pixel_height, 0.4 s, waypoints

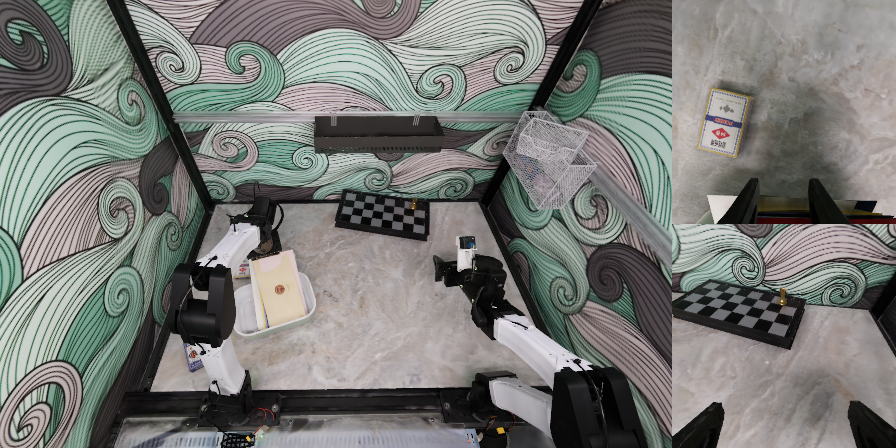R 338 725 507, -9 36 93, 99 -4 11, 89. L -223 772 561, -14 92 37, 95 1 32, 36. Camera 890, 0 75 66, 100 0 0

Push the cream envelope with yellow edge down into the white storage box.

R451257165500500500501 L261245171507503498501
